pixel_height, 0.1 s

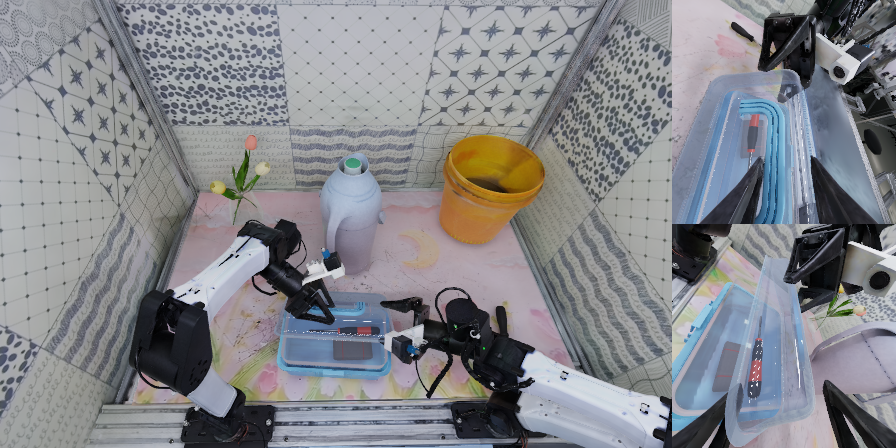R 115 720 303, -85 36 38, 4 -68 73, 76. L -13 688 313, 75 54 -39, -5 -53 -84, 44. Camera 885, 0 77 63, 100 0 0

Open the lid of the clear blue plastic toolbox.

R386322166501499499484 L328312197502500500517
